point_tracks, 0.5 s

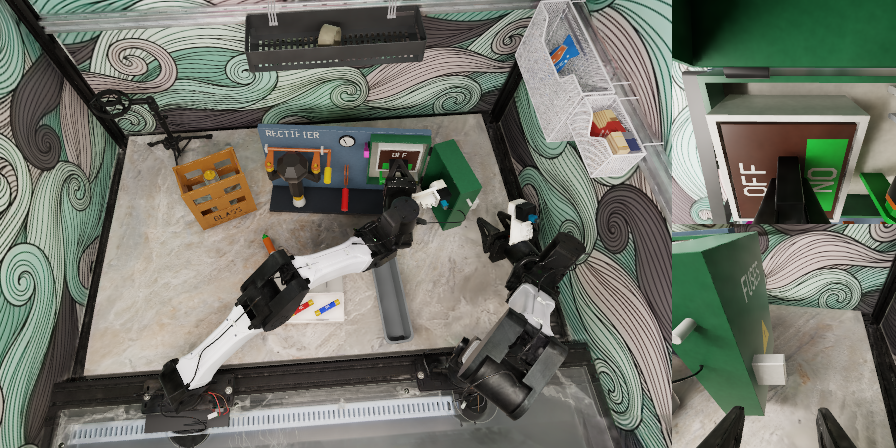R 355 -10 933, -34 -69 65, 94 -26 21, 47. L 147 -135 961, 6 -89 45, 1 45 89, 13. Camera 992, -1 -46 -89
0: (525.0, 258.7, 0.856)
1: (478.8, 223.6, 0.926)
2: (504.3, 215.9, 0.940)
10: (399.2, 211.5, 0.907)
11: (397.7, 170.7, 0.976)
12: (399.5, 162.6, 0.946)

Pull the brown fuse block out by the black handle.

0: (525.0, 258.6, 0.855)
1: (478.9, 223.5, 0.926)
2: (504.3, 215.8, 0.940)
10: (401.3, 227.7, 0.885)
11: (399.9, 183.4, 0.948)
12: (401.0, 178.6, 0.930)
